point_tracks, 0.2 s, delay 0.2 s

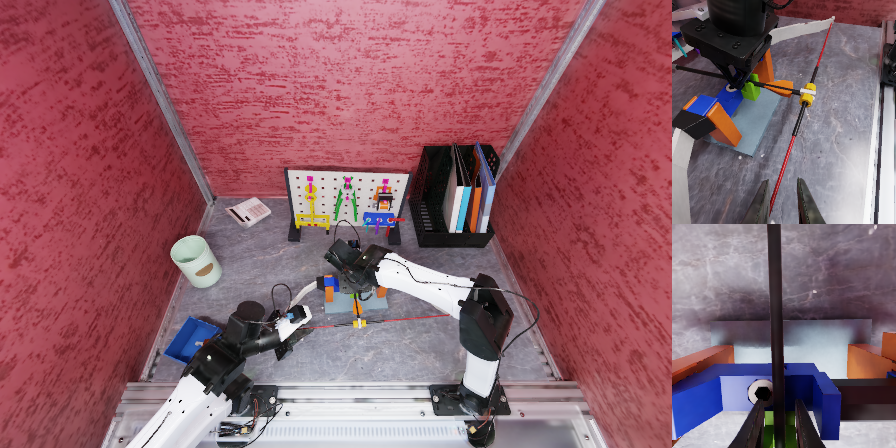R 55 183 850, -5 35 94, 99 -7 8, 22. L -75 267 725, 78 1 63, 42 73 -54, 21. Camera 879, 2 -63 -77
0: (359.0, 277.5, 0.738)
1: (347.2, 284.9, 0.848)
2: (360.7, 283.7, 0.852)
10: (263.4, 338.7, 0.649)
11: (310.0, 334.7, 0.714)
12: (304.1, 319.9, 0.736)

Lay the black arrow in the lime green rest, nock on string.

0: (359.2, 277.2, 0.733)
1: (346.8, 284.1, 0.843)
2: (360.6, 283.0, 0.847)
10: (260.6, 335.3, 0.645)
11: (308.8, 335.3, 0.706)
12: (299.2, 312.4, 0.740)
